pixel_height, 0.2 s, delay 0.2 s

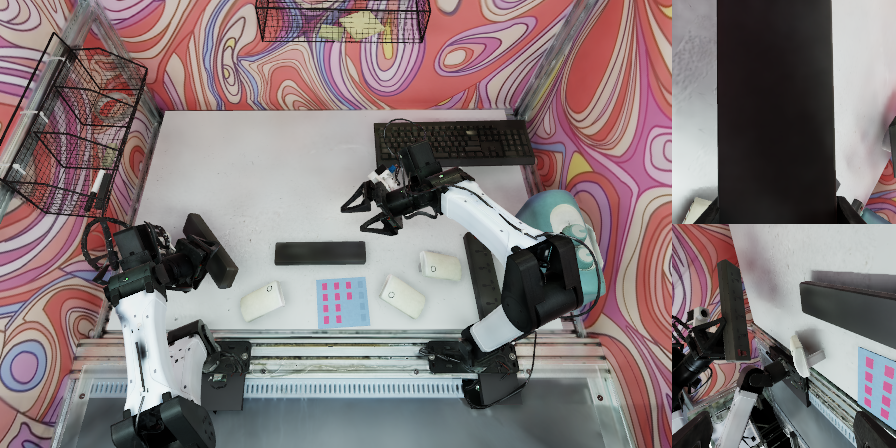R 37 758 410, -85 53 -7, 53 83 -15, 80. L -292 808 342, 33 75 58, 45 -66 60, 57. Camera 945, -1 89 46, 100 1 0

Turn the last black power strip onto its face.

R389231169504498471500 L198262123489499521459
